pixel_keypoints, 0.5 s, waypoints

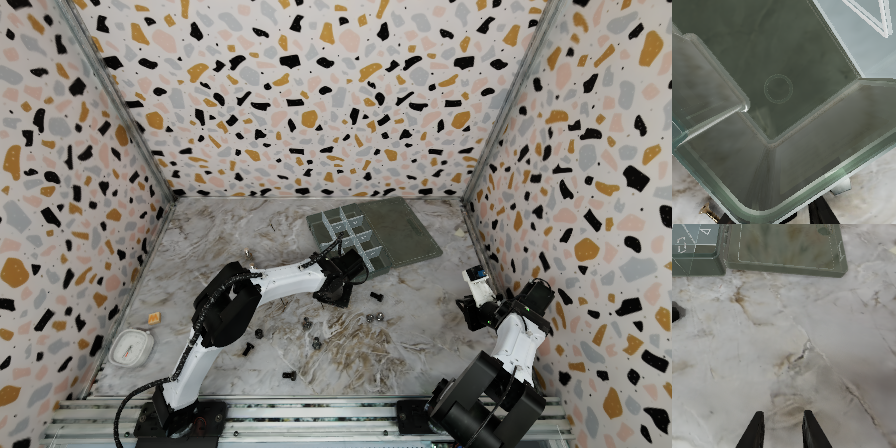R 338 205 829, -25 -7 97, 94 -26 23, 25. L -4 225 947, 6 44 90, 96 22 -17, 35. Camera 883, 1 -65 -76

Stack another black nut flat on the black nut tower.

R660638500620618501633611499 L496596500501612503495610497
